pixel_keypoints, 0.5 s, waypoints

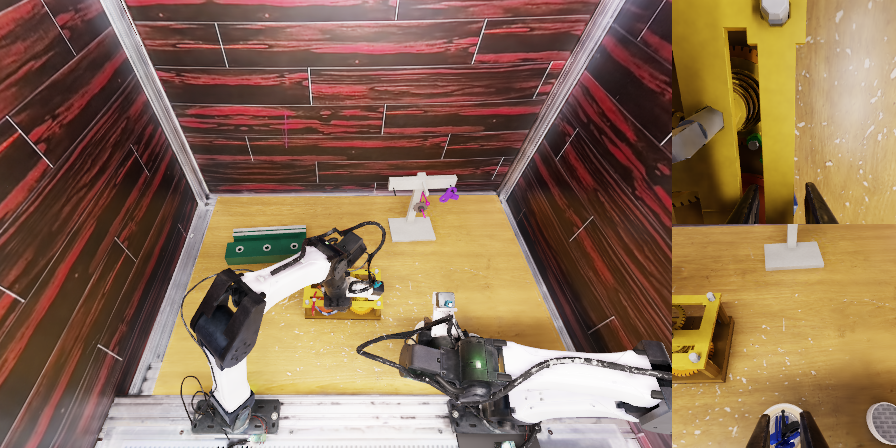R 222 227 734, 3 -26 96, 100 2 -3, 20. L 19 215 856, 18 63 75, -3 77 -64, 25. Camera 885, -1 -63 -77

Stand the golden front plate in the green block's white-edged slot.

R611697500584645500604646500 L499584495507621505507611486
